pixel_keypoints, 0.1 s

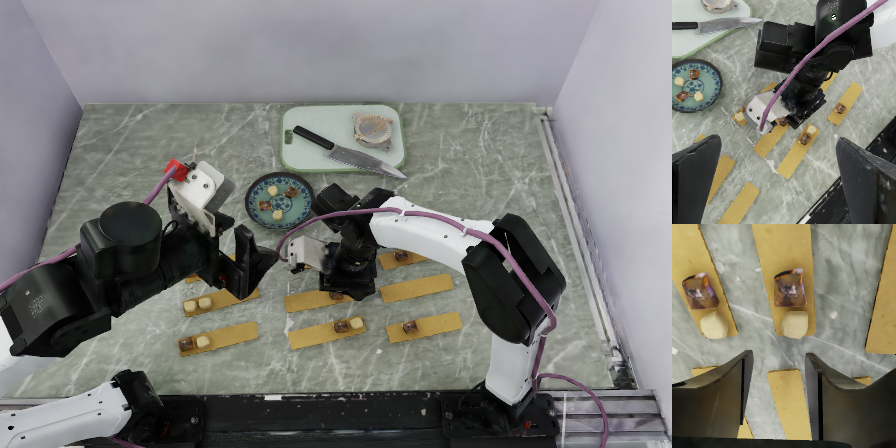R 36 118 991, -25 56 79, -7 -82 56, 40. L -116 18 693, 65 -41 64, 75 50 -44, 88. Camera 955, 3 -52 -85

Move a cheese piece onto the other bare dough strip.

R534544504516608509514569504 L337584500441552500387490500
